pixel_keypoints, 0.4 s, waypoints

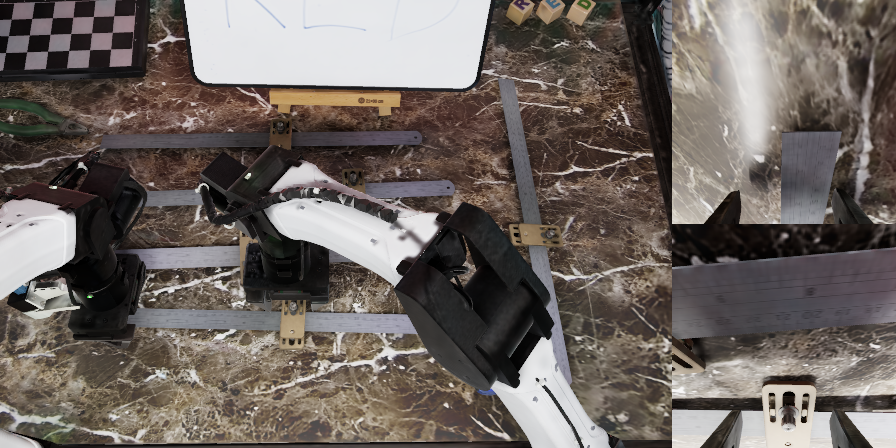R -59 102 836, 0 61 80, 100 -1 0, 52. L -275 128 828, -1 56 83, 0 -83 56, 55. Camera 839, 2 -38 -93

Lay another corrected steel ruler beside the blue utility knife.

R450598436421647456482648461 L260519454294547465283634465
